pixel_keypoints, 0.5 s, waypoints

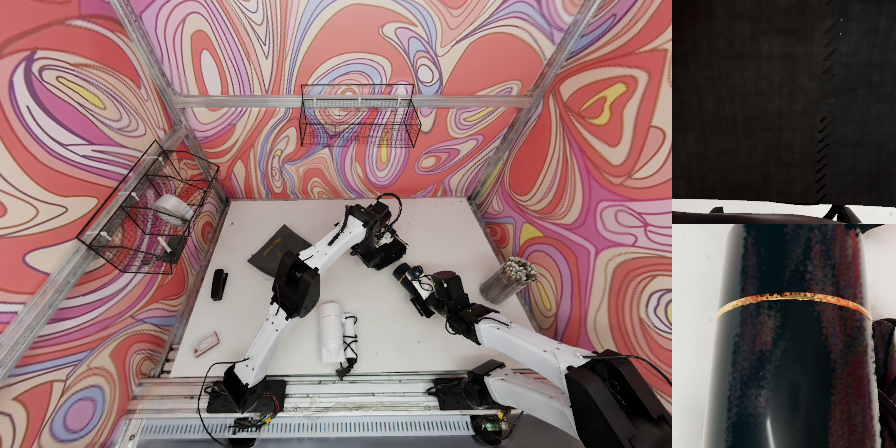R 280 224 800, -15 -2 99, 79 -61 11, 64. L 109 123 835, 16 57 80, 56 62 -55, 50. Camera 799, -1 -64 -77

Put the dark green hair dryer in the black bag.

R603615497572605495587584495 L528528498532559511527551483
